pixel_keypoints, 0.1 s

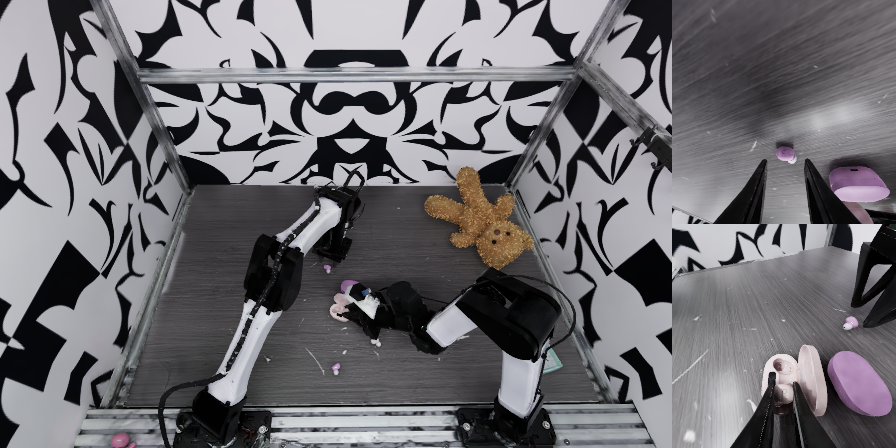R 32 230 902, -83 3 56, 37 -71 59, 19. L -21 106 991, -10 65 75, 93 33 -16, 40. Camera 879, 1 -62 -78

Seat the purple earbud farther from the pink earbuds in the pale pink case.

R554639500511638503514623497 L497522519500565516484556514
